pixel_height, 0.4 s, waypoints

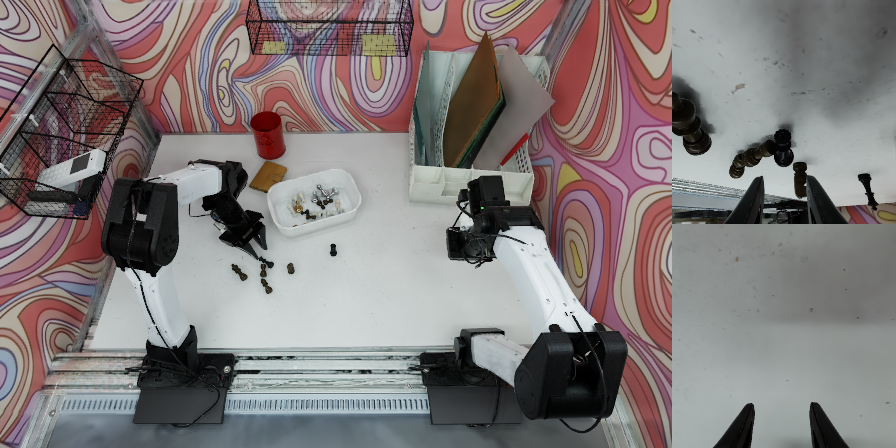R 270 742 424, 0 94 33, 100 0 0, 37. L -203 829 476, 37 89 -26, 57 0 82, 31. Camera 879, -1 83 56, 100 1 0

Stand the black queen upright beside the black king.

R461250136500500500501 L261257016499500501501
